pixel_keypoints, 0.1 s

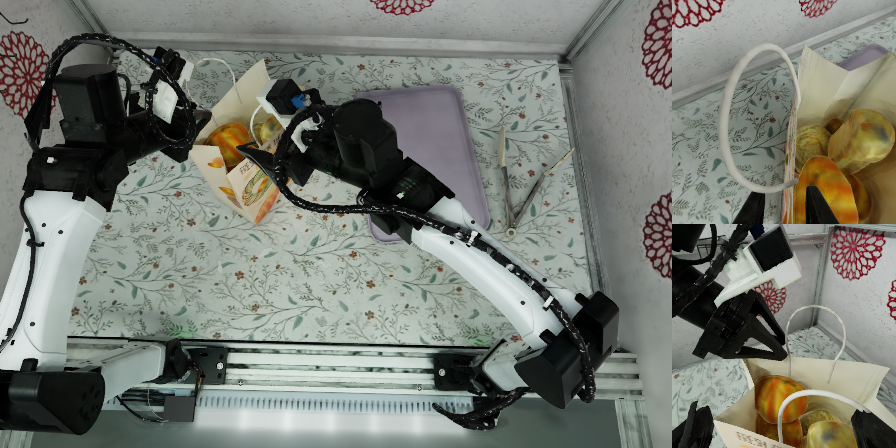R -103 -140 599, -85 -39 35, 49 -83 26, 87. L -226 -179 667, 42 -48 78, 84 52 -14, 26. Camera 874, 1 -29 -96

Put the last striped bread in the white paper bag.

R517413492426421497465332501 L288377455362352461339331462
